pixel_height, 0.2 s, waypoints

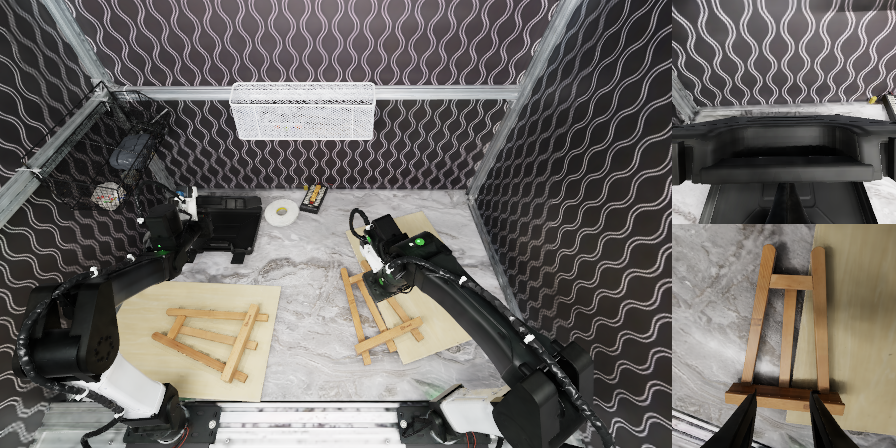R 105 639 316, -11 97 23, 91 0 42, 39. L -385 635 556, 3 35 94, 100 1 -4, 0. Camera 800, 0 78 63, 100 0 0

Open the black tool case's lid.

R380288160500501500501 L206186209507498499500
